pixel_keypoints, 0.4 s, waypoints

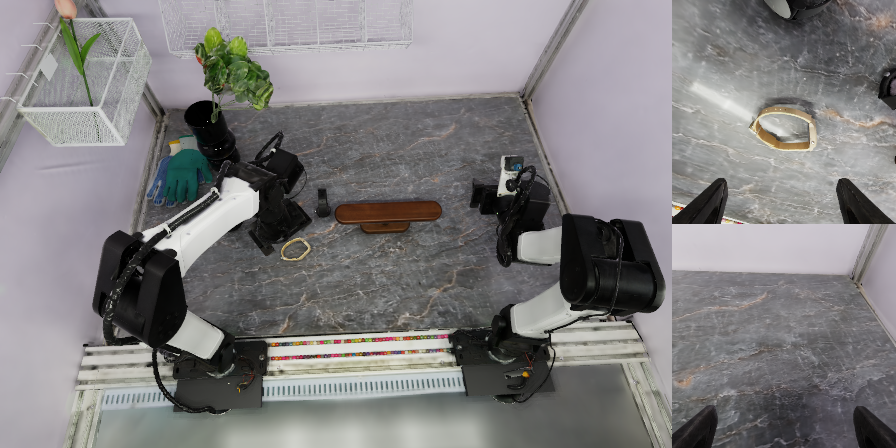R 395 -104 901, 4 -65 76, 100 -2 -7, 91. L -112 31 825, 11 41 90, 78 -60 18, 74. Camera 841, -2 -46 -89

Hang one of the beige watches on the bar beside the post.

R673482500634439500680437500 L435490497462507502427548487
